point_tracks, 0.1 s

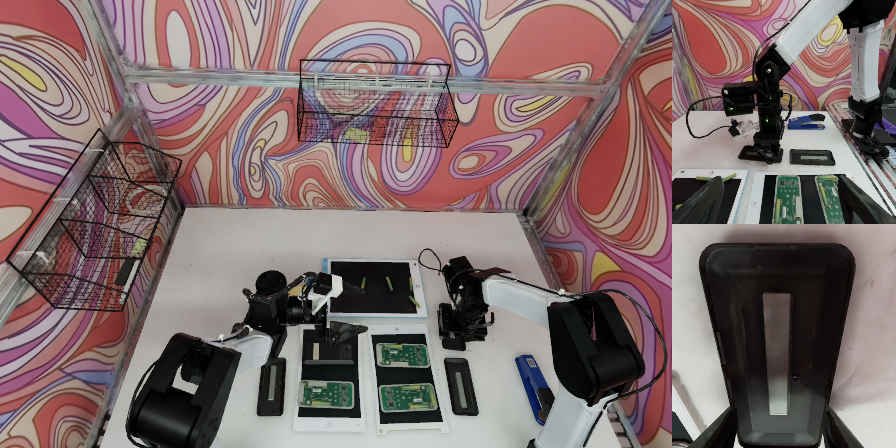R 297 283 935, -3 67 75, 99 11 -6, 58. L 46 174 755, 100 0 4, 2 75 -67, 79. Camera 894, 3 -66 -75
0: (468.0, 313.2, 0.846)
1: (438.3, 334.5, 0.937)
2: (469.7, 338.3, 0.933)
10: (299.7, 310.0, 0.751)
11: (360.4, 332.5, 0.722)
12: (357.3, 288.7, 0.788)

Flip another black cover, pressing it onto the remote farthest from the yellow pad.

0: (469.2, 310.3, 0.833)
1: (446.8, 332.7, 0.924)
2: (461.7, 334.3, 0.923)
10: (299.7, 310.0, 0.751)
11: (360.4, 332.8, 0.722)
12: (357.3, 288.5, 0.788)
